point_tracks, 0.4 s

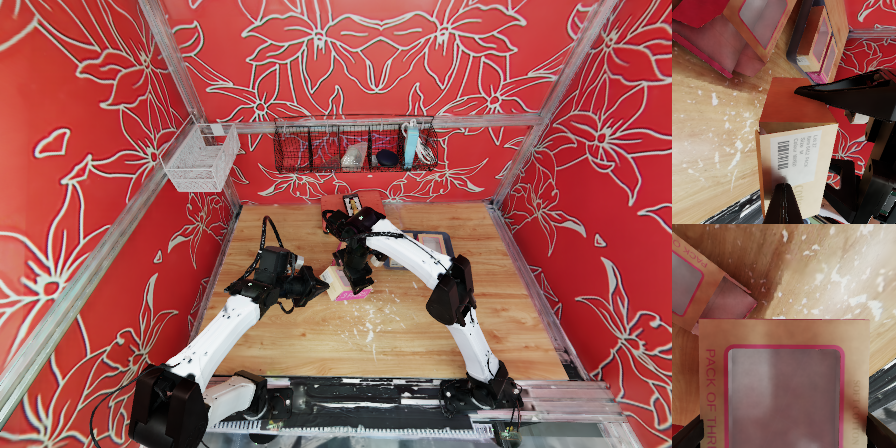R 39 166 815, -14 72 68, 44 66 -61, 90. L -31 177 775, 77 12 63, 48 -76 -43, 0. Camera 868, -4 -67 -74
0: (356.5, 253.4, 0.734)
1: (340.8, 265.6, 0.849)
2: (357.9, 294.4, 0.781)
10: (288.1, 286.8, 0.700)
11: (326.6, 283.6, 0.771)
12: (323.4, 288.2, 0.780)

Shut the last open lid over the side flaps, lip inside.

0: (356.5, 253.4, 0.734)
1: (341.1, 266.1, 0.848)
2: (357.6, 293.8, 0.783)
10: (291.6, 287.0, 0.708)
11: (329.5, 283.5, 0.779)
12: (326.3, 288.1, 0.788)
